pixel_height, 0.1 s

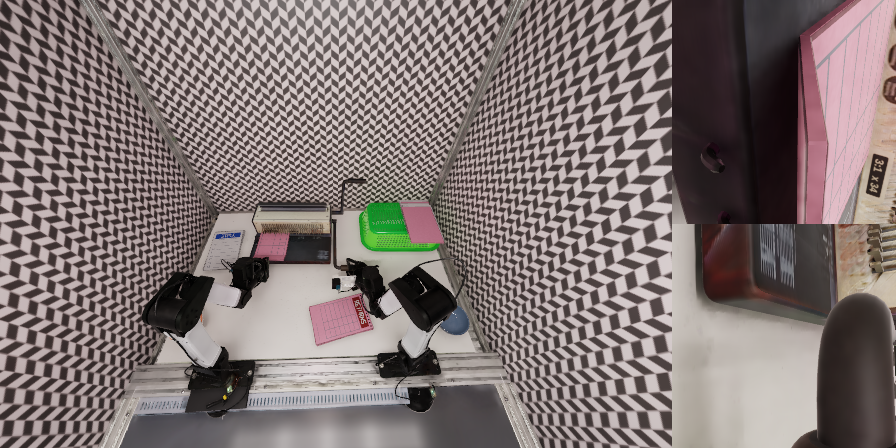R 48 813 474, -47 34 82, 2 -92 39, 46. L -300 827 514, 14 44 89, 0 -89 45, 2. Camera 883, 0 76 65, 100 0 0

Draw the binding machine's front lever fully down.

R351259125485500497499 L266258061502498500498
